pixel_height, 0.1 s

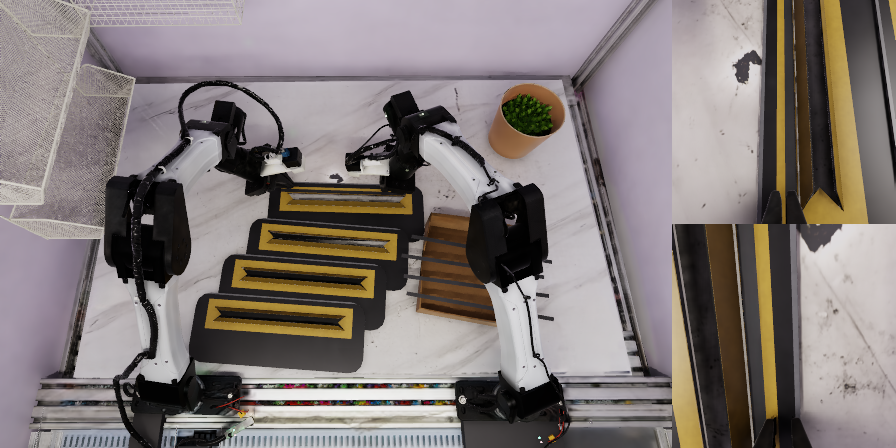R 112 846 400, -25 97 -1, 5 2 100, 10. L -105 833 399, 68 73 -2, -4 1 -100, 0. Camera 863, 0 94 34, 100 0 0

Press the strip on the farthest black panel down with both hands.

R385184021500500500499 L288183028500500500500
